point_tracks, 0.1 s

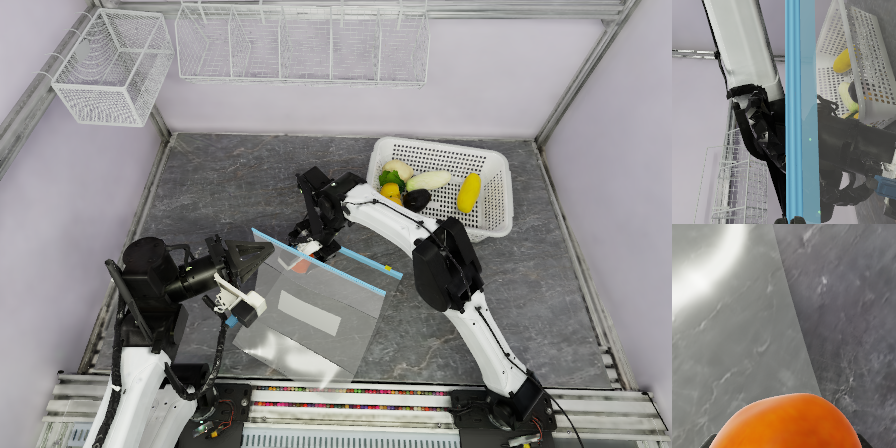R -82 86 872, -51 68 53, -70 -69 20, 58. L -123 44 654, 88 -36 32, -4 60 80, 3. Camera 845, 0 -53 -85
0: (326.7, 226.3, 0.809)
1: (312.4, 272.7, 0.865)
2: (289.8, 249.2, 0.880)
10: (197.5, 276.7, 0.617)
11: (266.4, 252.7, 0.663)
12: (264.9, 245.6, 0.645)

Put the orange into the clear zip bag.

0: (321.9, 232.1, 0.813)
1: (304.3, 277.2, 0.865)
2: (283.5, 255.0, 0.877)
10: (197.5, 276.6, 0.616)
11: (266.3, 252.3, 0.662)
12: (265.0, 246.0, 0.646)
